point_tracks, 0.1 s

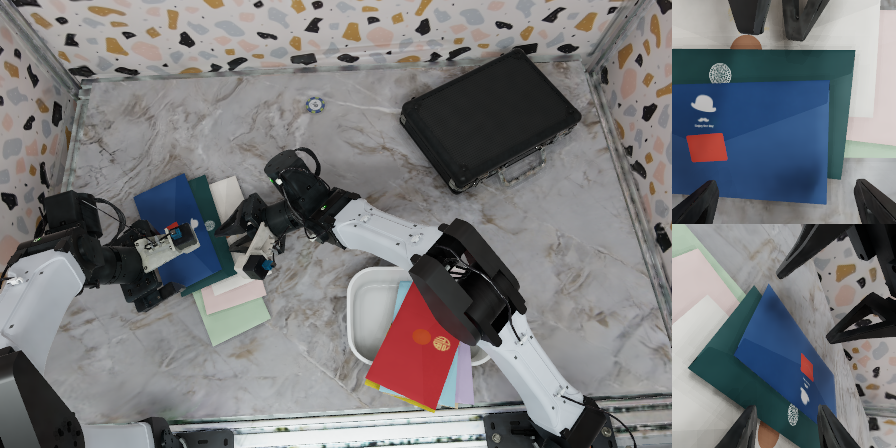R -192 28 826, -89 35 31, -46 -64 -61, 38. L -289 72 803, 35 9 93, 44 87 -24, 85. Camera 828, 0 -38 -93
0: (285.7, 215.9, 0.789)
1: (238.0, 249.4, 0.844)
2: (218.2, 229.2, 0.808)
10: (114.5, 264.8, 0.691)
11: (180.1, 292.6, 0.791)
12: (159.0, 238.7, 0.816)

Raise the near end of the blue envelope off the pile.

0: (285.6, 215.8, 0.789)
1: (237.9, 249.3, 0.844)
2: (218.1, 229.0, 0.808)
10: (118.2, 271.4, 0.718)
11: (181.3, 297.1, 0.818)
12: (160.8, 244.2, 0.842)
